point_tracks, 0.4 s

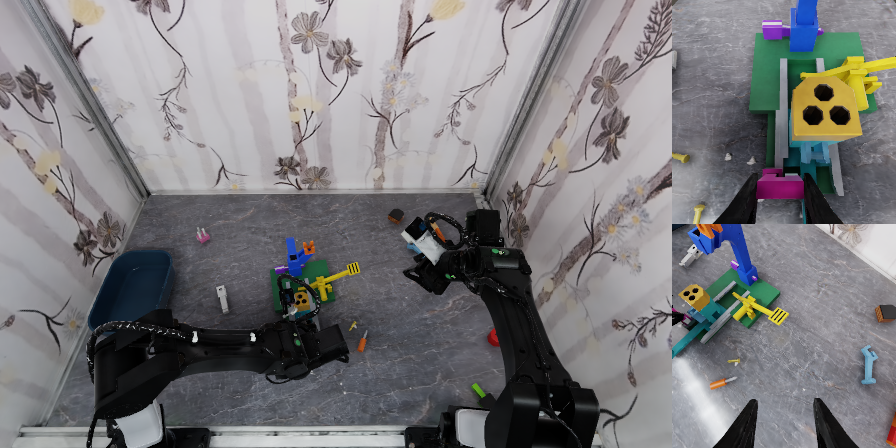R 173 94 809, -54 10 84, 64 -60 48, 38. L -101 247 876, -15 -8 98, 98 -17 13, 29. Camera 903, 0 -64 -77
0: (459.2, 266.5, 0.709)
1: (407.3, 275.6, 0.795)
2: (421.4, 258.3, 0.823)
10: (295.7, 349.0, 0.757)
11: (303.8, 325.6, 0.879)
12: (283.2, 330.1, 0.872)

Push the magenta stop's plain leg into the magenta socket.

0: (459.1, 266.4, 0.709)
1: (407.2, 275.7, 0.795)
2: (421.6, 258.2, 0.823)
10: (296.1, 349.8, 0.760)
11: (298.2, 327.8, 0.880)
12: (289.9, 329.6, 0.877)
